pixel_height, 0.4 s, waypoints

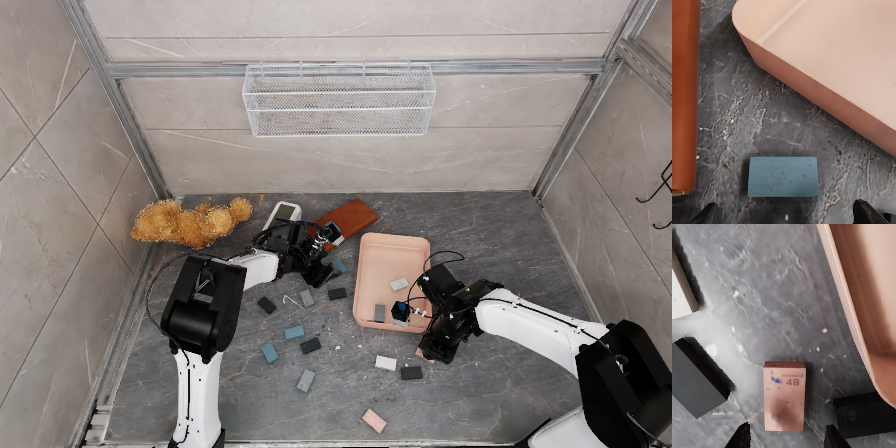R 207 840 357, -13 99 7, 50 0 86, 37. L -21 843 585, 65 66 37, 50 -1 -86, 65. Camera 885, 0 76 65, 100 1 0

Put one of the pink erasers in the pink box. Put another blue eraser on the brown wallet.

R429352025499501500499 L333265023
